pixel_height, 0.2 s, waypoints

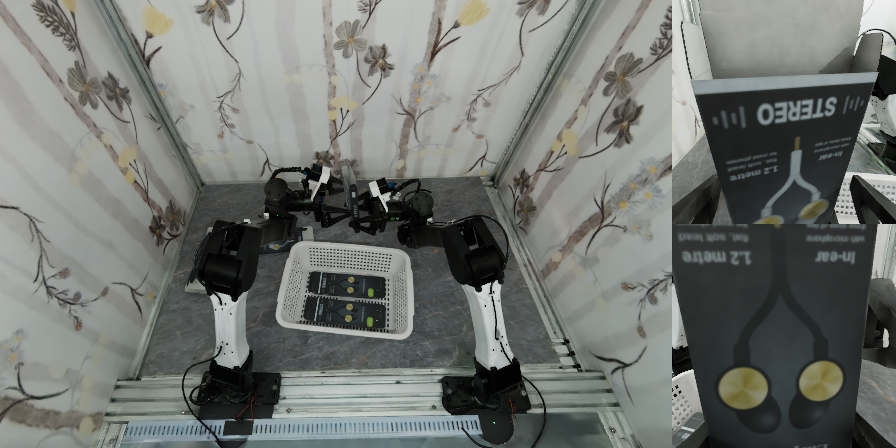R 31 678 562, -99 -10 -14, -15 7 99, 71. L 23 623 566, 100 -8 -5, -5 -3 -100, 94. Camera 883, -1 79 61, 100 2 0

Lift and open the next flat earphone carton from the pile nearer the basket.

R351215208498504498489 L340199258499495501501
